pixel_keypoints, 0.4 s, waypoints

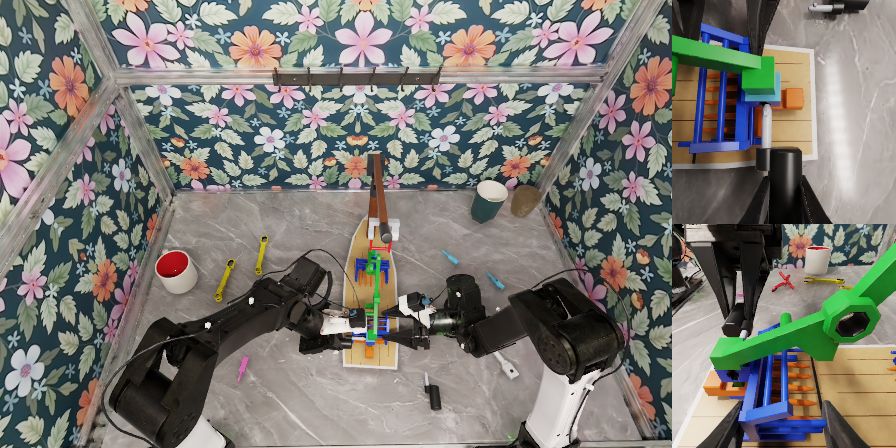R 119 232 895, -97 12 23, 5 -77 64, 55. L 4 258 854, 57 56 60, -6 76 -65, 22. Camera 900, 0 -63 -78

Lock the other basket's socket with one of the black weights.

R605645500552670504551631496 L472641500505684505506665496
